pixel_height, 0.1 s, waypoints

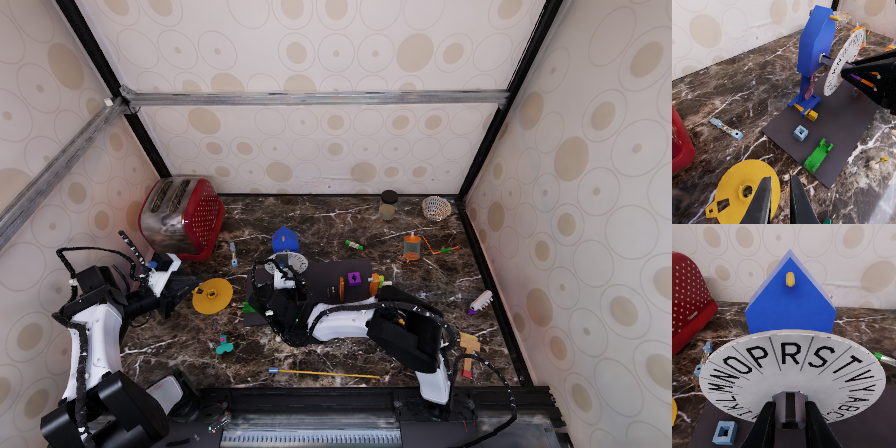R -136 727 431, -12 28 95, 99 2 12, 19. L -363 679 366, 60 46 66, 74 0 -67, 14. Camera 885, 0 77 64, 100 0 0

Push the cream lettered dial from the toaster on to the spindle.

R287270157500500500486 L191283207501501500499
